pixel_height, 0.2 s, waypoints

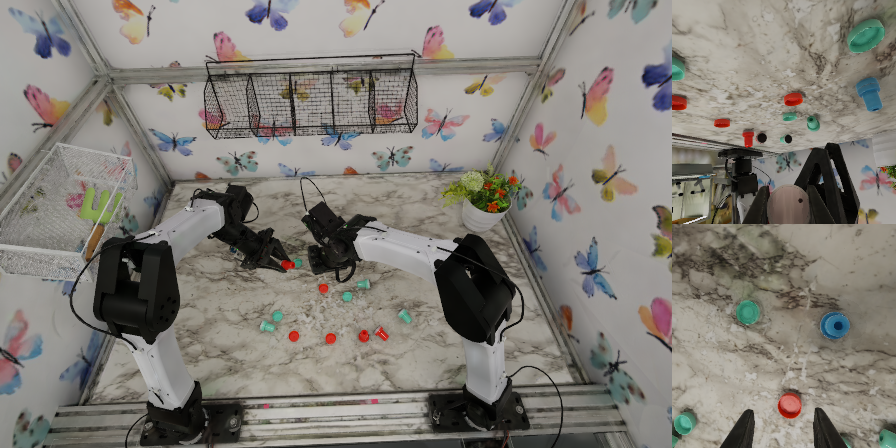R -44 718 435, -29 91 30, 93 19 30, 38. L -140 686 416, 67 73 -14, 31 -11 94, 26. Camera 808, -1 78 62, 100 1 0

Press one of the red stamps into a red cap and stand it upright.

R313259131509515530499 L283264122500500500474
